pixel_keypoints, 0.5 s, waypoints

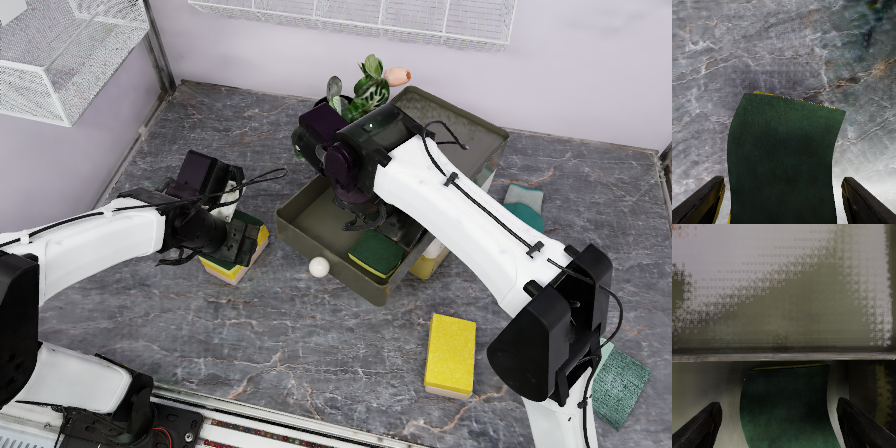R 80 -15 718, 29 18 94, 79 51 -34, 81. L -184 29 841, 13 15 98, 95 26 -17, 79. Camera 765, 1 -58 -81

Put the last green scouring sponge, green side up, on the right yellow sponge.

R531461520526469515578516515 L361500465417534468361509469
